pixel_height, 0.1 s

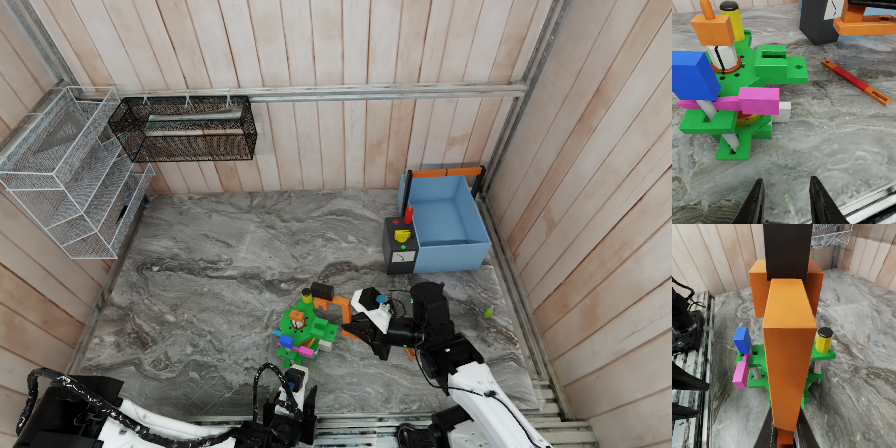R 6 720 318, -90 33 29, 33 9 94, 12. L -85 797 212, 28 48 83, 95 -3 -30, 32. Camera 903, -2 78 63, 100 3 0

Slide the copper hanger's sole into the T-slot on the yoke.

R348321194512497505488 L307386113507500501501
